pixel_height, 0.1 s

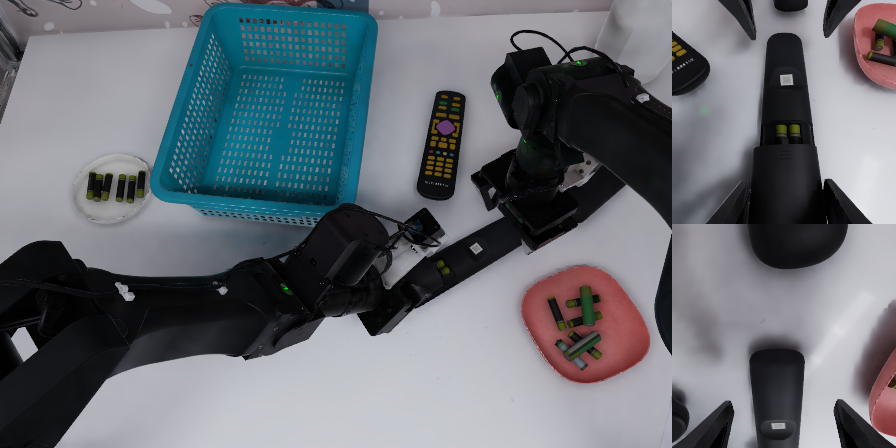R 205 676 359, -1 100 -4, 51 -3 -86, 71. L 69 685 288, 65 67 36, 50 -2 -87, 49. Camera 724, -3 88 47, 100 3 0

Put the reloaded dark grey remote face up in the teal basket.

R513217054504501500501 L412280037500501499489
